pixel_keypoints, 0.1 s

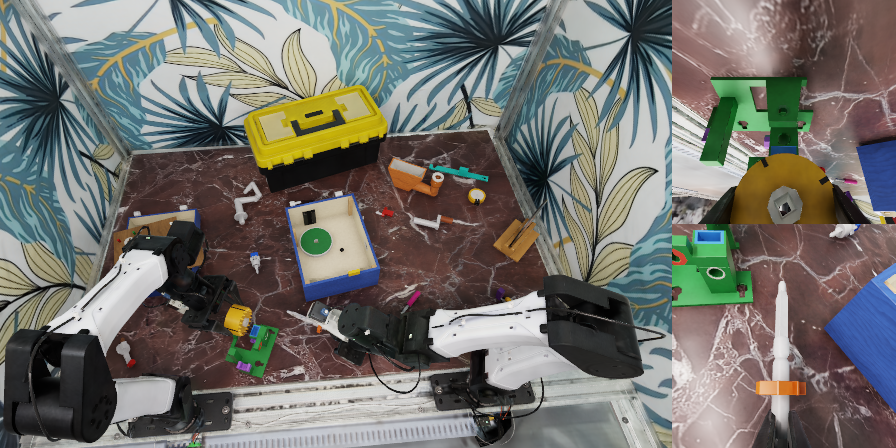R -8 224 832, -60 10 80, 39 -83 40, 10. L -213 194 813, 48 60 65, 25 -80 55, 60. Camera 882, -1 -55 -84

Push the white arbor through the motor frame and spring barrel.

R523684520482693504484679502 L356598500401627486394653514
